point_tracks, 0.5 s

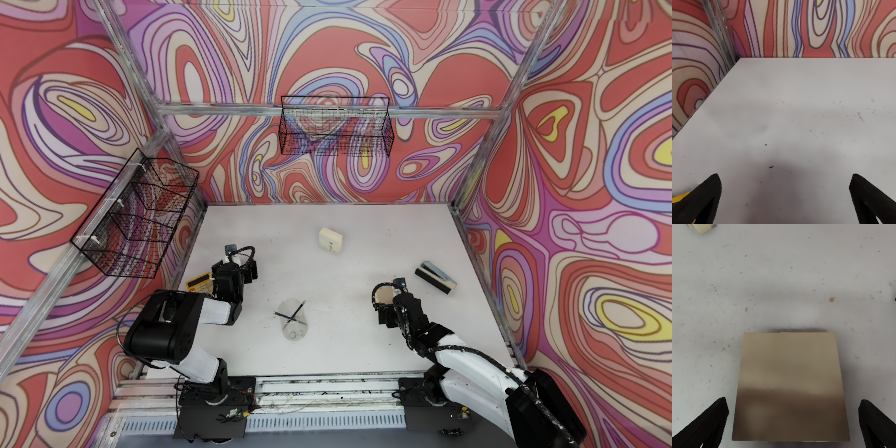R 190 265 906, -12 -13 98, 99 -10 11, 91. L -348 131 960, -25 -47 85, 97 -8 24, 91. Camera 911, 2 -65 -76
0: (407.2, 321.5, 0.788)
1: (377.0, 306.3, 0.900)
2: (409.6, 301.9, 0.913)
10: (234.4, 283.9, 0.858)
11: (253.0, 259.7, 0.973)
12: (219.4, 263.4, 0.946)

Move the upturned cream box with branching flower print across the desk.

0: (406.6, 324.1, 0.796)
1: (376.4, 309.6, 0.907)
2: (408.5, 304.2, 0.921)
10: (234.3, 283.9, 0.858)
11: (253.0, 259.7, 0.973)
12: (219.4, 263.4, 0.946)
